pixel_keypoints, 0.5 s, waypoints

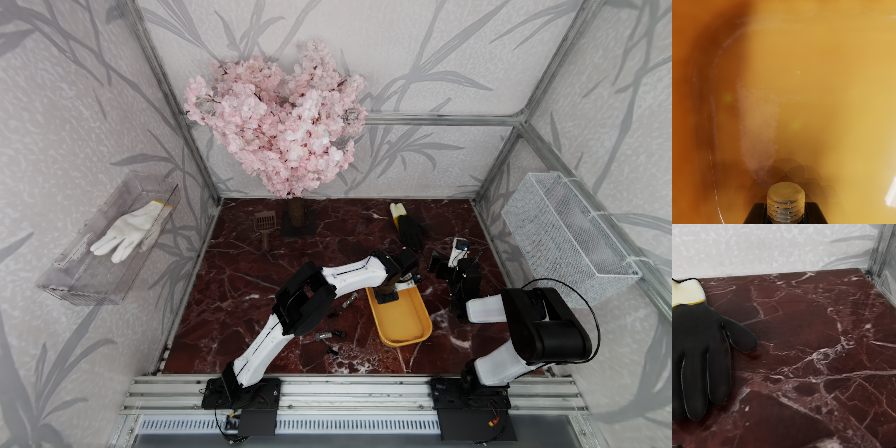R 380 108 922, 16 -50 85, 99 12 -12, 92. L 156 226 915, 10 44 89, 19 87 -45, 15. Camera 880, 1 -63 -77

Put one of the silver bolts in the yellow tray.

R620584500 L548588507547605510545597503
